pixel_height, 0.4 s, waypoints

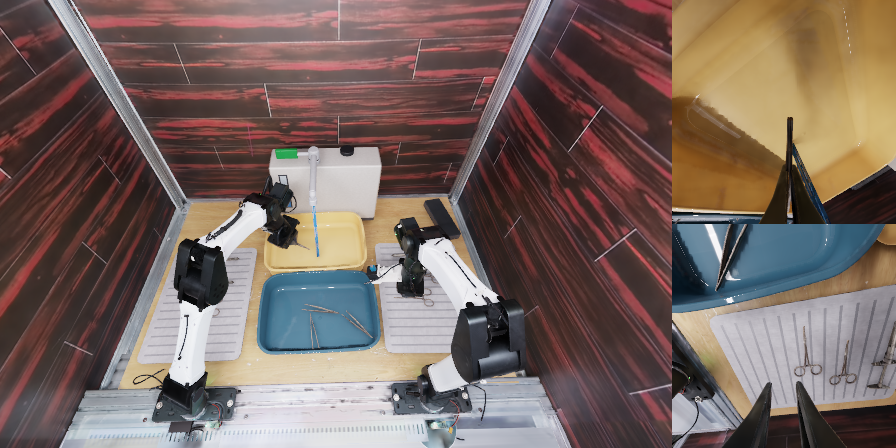R 195 763 378, 0 100 -1, 18 1 98, 24. L -147 801 579, 27 95 17, 47 -28 84, 5. Camera 894, 0 77 63, 100 0 0

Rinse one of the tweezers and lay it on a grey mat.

R405291131500500500500 L275247121502488502495
